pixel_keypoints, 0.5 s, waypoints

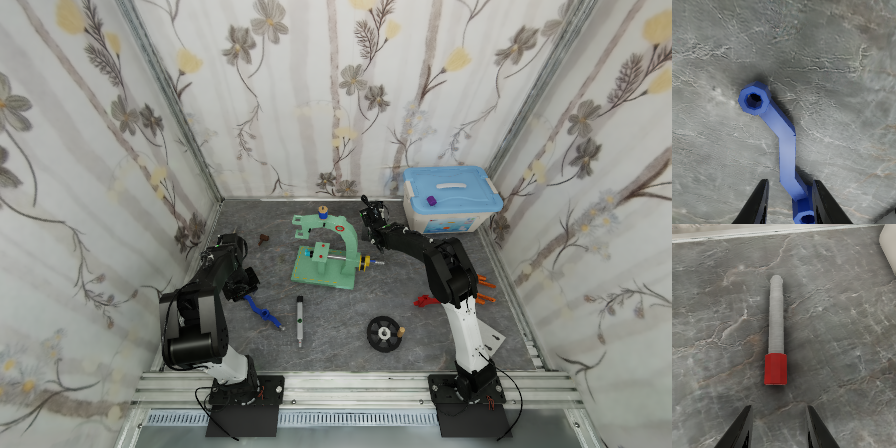R 153 27 1070, 9 -6 99, 99 9 -8, 35. L -289 229 890, 1 61 79, 83 -45 33, 30. Camera 897, 0 -63 -78

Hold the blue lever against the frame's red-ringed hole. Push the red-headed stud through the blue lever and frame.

R541515500533509499544510500 L401580499418602496406611499
